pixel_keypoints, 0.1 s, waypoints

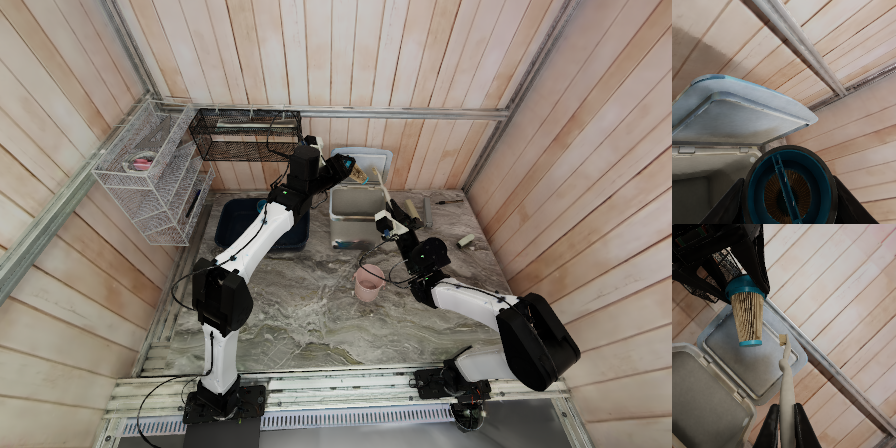R 153 -54 753, -31 -89 34, 74 -45 -50, 9. L 27 -168 786, 62 -46 64, 58 -28 -76, 56. Camera 865, 3 -62 -79

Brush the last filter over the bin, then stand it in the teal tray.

R570531491549473479556468487 L490444497520418523512426482
